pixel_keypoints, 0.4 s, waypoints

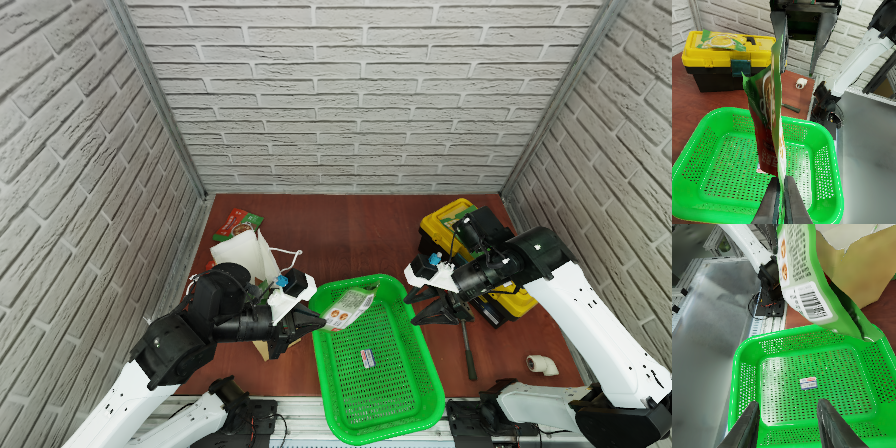R 148 161 599, -78 53 34, -11 -65 75, 39. L -32 176 575, 90 11 43, 28 61 -74, 2. Camera 883, 0 -63 -78

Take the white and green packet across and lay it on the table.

R652595504597656527590613532 L393632458462627497459615487
